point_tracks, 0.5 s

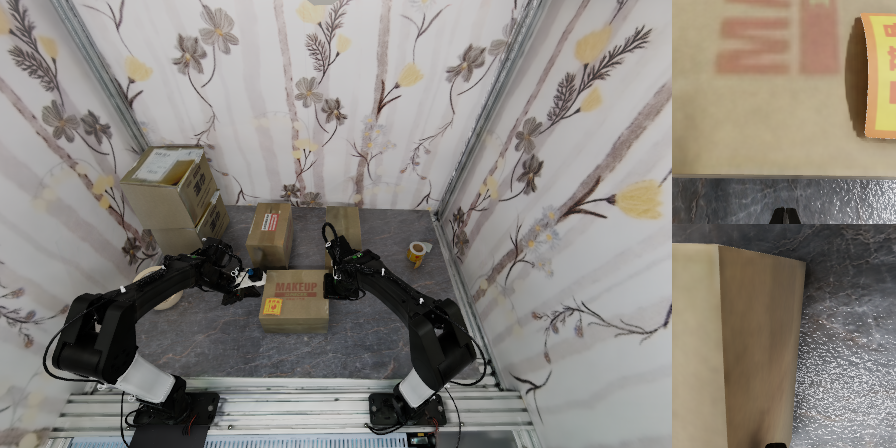R -11 220 836, -32 52 79, 95 16 28, 0. L -251 221 843, 64 48 60, 4 76 -65, 0. Camera 883, 3 -67 -75
0: (346.1, 281.2, 0.741)
1: (329.4, 294.8, 0.833)
2: (335.6, 295.3, 0.839)
10: (221.3, 281.3, 0.771)
11: (255.3, 297.7, 0.836)
12: (256.3, 291.8, 0.849)

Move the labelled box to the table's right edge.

0: (336.4, 280.2, 0.742)
1: (316.9, 293.2, 0.829)
2: (322.9, 293.8, 0.837)
10: (230.5, 280.8, 0.768)
11: (266.3, 297.6, 0.821)
12: (267.6, 291.5, 0.834)
